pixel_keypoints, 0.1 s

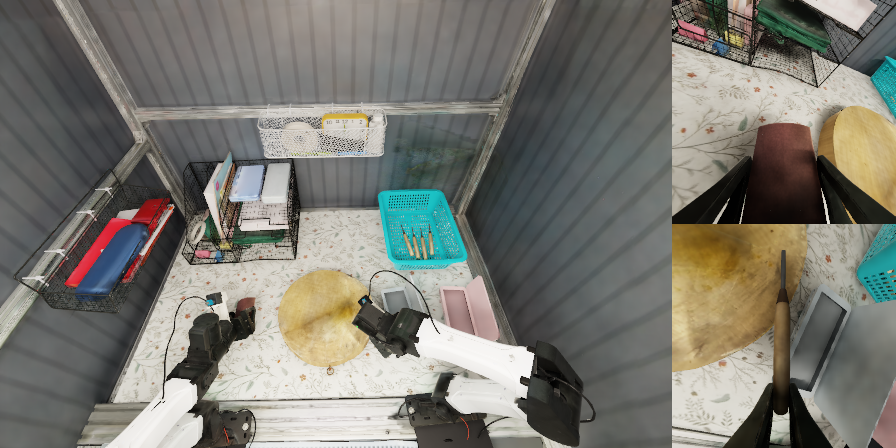R 150 304 799, 11 26 96, 77 -63 9, 13. L -285 270 855, 13 -30 95, 93 -29 -21, 66. Camera 899, -3 -65 -76

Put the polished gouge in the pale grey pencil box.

R562670514560660515566655508 L387673500417629502397636498
